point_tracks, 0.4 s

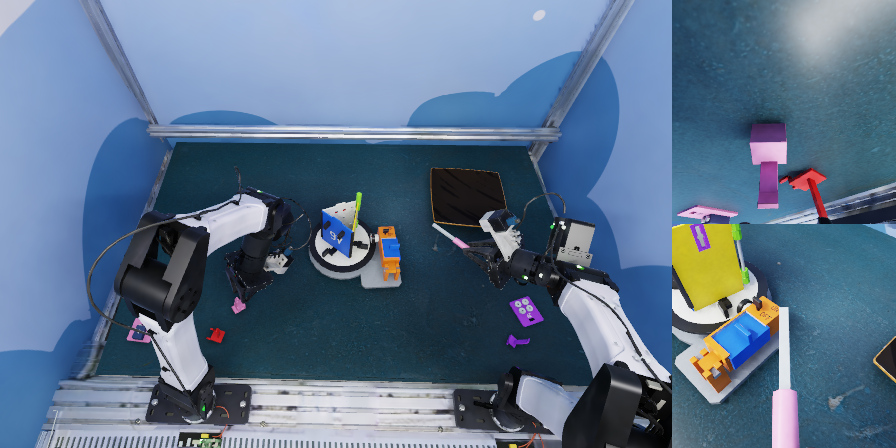R 284 54 788, -64 -21 74, 69 -58 43, 11. L -212 155 839, -34 75 57, 63 63 -46, 25. Camera 847, 0 -57 -82
0: (529.3, 266.9, 0.699)
1: (467.0, 254.4, 0.781)
2: (475.1, 245.3, 0.795)
10: (252.7, 255.6, 0.771)
11: (246.5, 300.6, 0.829)
12: (236.2, 286.2, 0.850)

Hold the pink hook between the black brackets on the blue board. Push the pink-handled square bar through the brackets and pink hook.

0: (529.2, 267.0, 0.699)
1: (468.4, 252.8, 0.784)
2: (473.5, 247.1, 0.792)
10: (252.4, 254.6, 0.771)
11: (245.6, 299.3, 0.829)
12: (235.1, 284.4, 0.850)
